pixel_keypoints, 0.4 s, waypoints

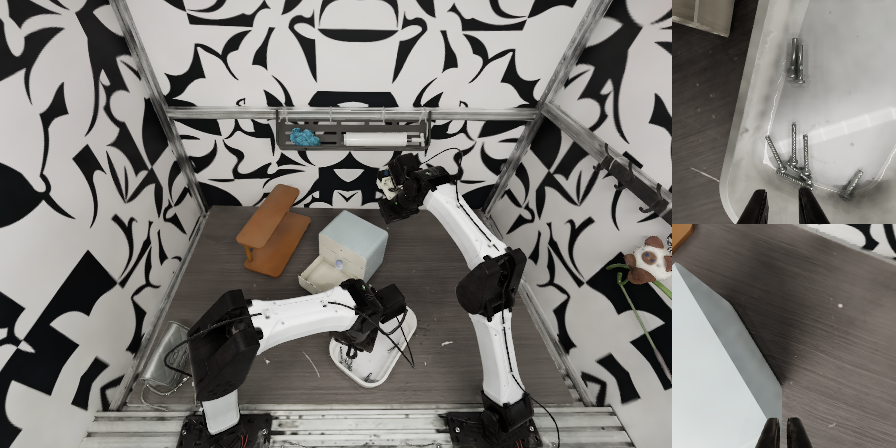R 155 -23 872, -20 29 94, 92 -27 28, 3. L 37 287 733, -6 54 84, 93 33 -15, 16. Camera 820, 2 -69 -72

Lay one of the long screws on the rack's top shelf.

R568467500549489501554488499 L518674567518691558508685556
